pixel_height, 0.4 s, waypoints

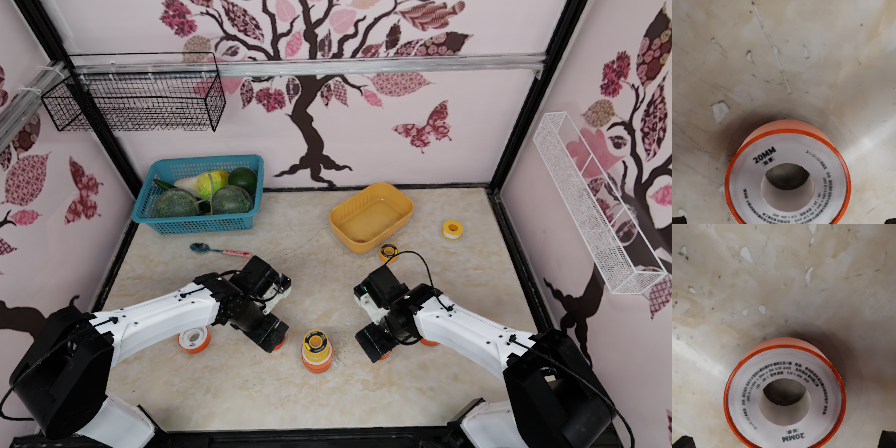R 90 811 347, -15 97 20, 82 1 58, 88. L -179 812 371, 14 97 19, 80 0 -60, 87. Camera 875, -1 76 64, 100 2 0

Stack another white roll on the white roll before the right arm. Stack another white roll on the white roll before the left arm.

R379343022500500500501 L269334023500500500501
